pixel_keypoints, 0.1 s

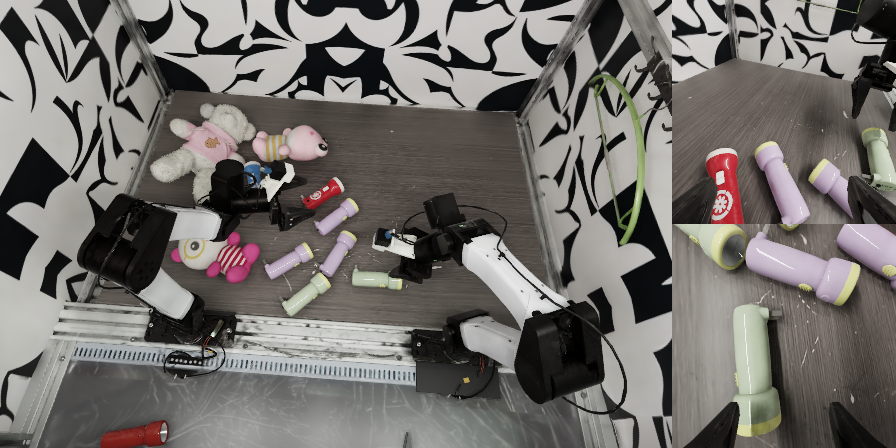R 140 87 907, -53 29 80, 17 -88 44, 60. L -72 -64 913, 95 -9 29, 24 81 -53, 87. Camera 918, 2 -47 -88

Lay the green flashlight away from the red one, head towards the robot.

R594541491558587489558544489 L423462492476490481473432477
